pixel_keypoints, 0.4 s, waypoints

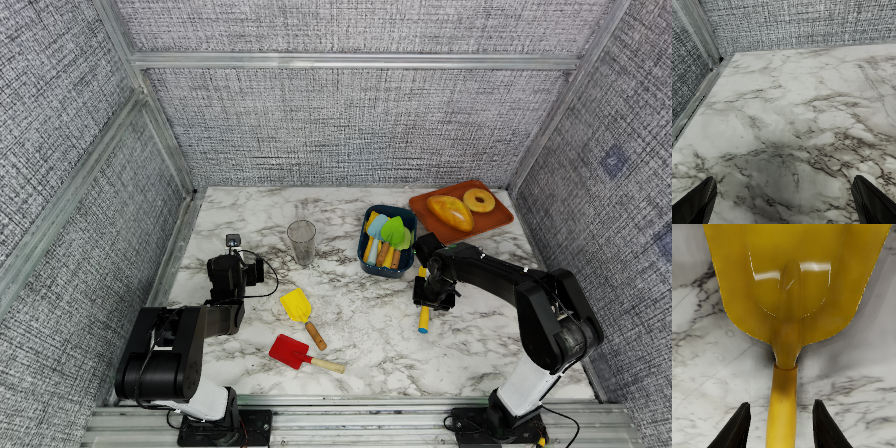R 246 220 919, -2 60 80, 97 19 -12, 42. L -269 96 936, -15 -43 89, 99 -1 16, 91. Camera 883, 1 -63 -78

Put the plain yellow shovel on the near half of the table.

R599595517577620516601630512 L399590500
